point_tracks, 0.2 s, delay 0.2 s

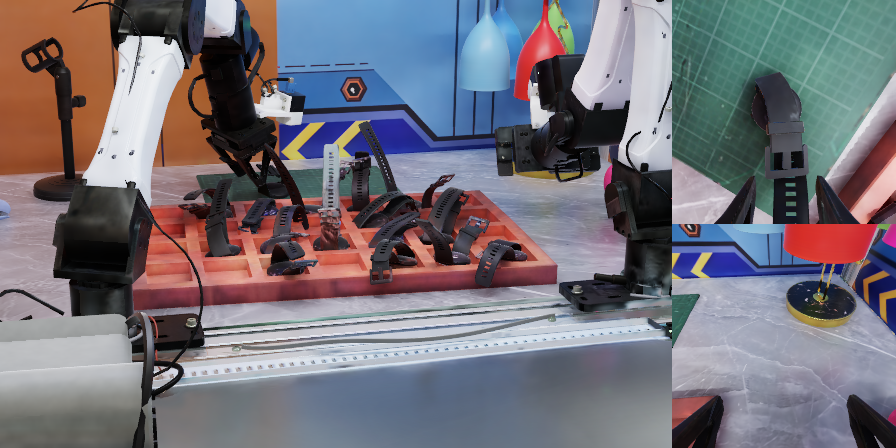R 290 -97 1590, -5 10 99, 100 -6 6, 96. L -126 -75 1625, 17 81 56, 64 34 -69, 47. Camera 471, 0 -95 -30
0: (557.9, 142.3, 1.471)
1: (497.1, 159.3, 1.587)
2: (576.8, 154.7, 1.593)
10: (232.0, 102.2, 1.557)
11: (263.6, 180.4, 1.602)
12: (237.2, 166.3, 1.648)

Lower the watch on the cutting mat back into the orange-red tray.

0: (557.9, 142.2, 1.471)
1: (497.1, 159.2, 1.587)
2: (576.8, 154.6, 1.593)
10: (231.8, 103.6, 1.558)
11: (263.5, 181.6, 1.602)
12: (237.4, 167.6, 1.648)
